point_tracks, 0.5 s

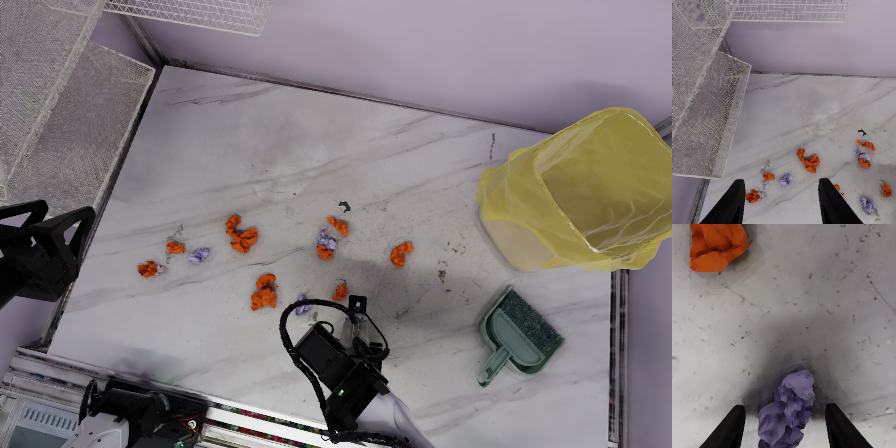R 30 247 711, 4 7 100, 99 9 -4, 56. L -301 -11 398, 13 -61 78, 99 16 -4, 46. Camera 770, 0 -26 -97
0: (351.9, 370.8, 0.591)
1: (332.1, 348.4, 0.712)
2: (371.0, 352.5, 0.709)
10: (-42.0, 298.9, 0.305)
11: (90.1, 219.0, 0.397)
12: (32.0, 209.5, 0.400)

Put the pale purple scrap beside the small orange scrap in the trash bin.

0: (352.2, 370.5, 0.591)
1: (337.4, 348.4, 0.712)
2: (366.6, 351.5, 0.709)
10: (-42.0, 299.0, 0.305)
11: (90.2, 219.0, 0.397)
12: (31.9, 209.4, 0.400)
